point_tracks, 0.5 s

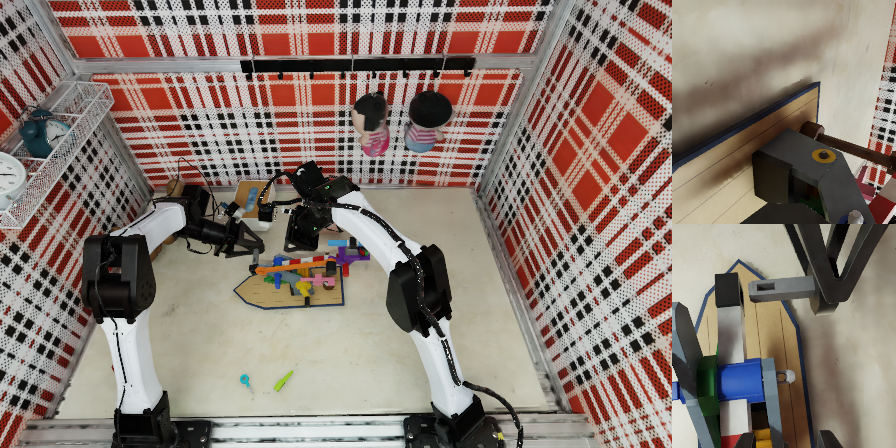R -114 47 873, -55 47 69, 6 -80 60, 28. L -218 59 949, 82 33 46, 56 -55 -62, 40. Camera 879, -1 -64 -77
0: (314.5, 219.7, 0.791)
1: (288.2, 251.6, 0.858)
2: (290.9, 235.2, 0.887)
10: (210.0, 232.0, 0.893)
11: (259.3, 240.4, 0.930)
12: (249.8, 251.9, 0.967)

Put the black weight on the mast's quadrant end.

0: (314.4, 219.7, 0.791)
1: (288.1, 251.7, 0.858)
2: (290.8, 235.1, 0.888)
10: (210.0, 233.3, 0.890)
11: (256.0, 245.6, 0.940)
12: (252.8, 249.4, 0.952)
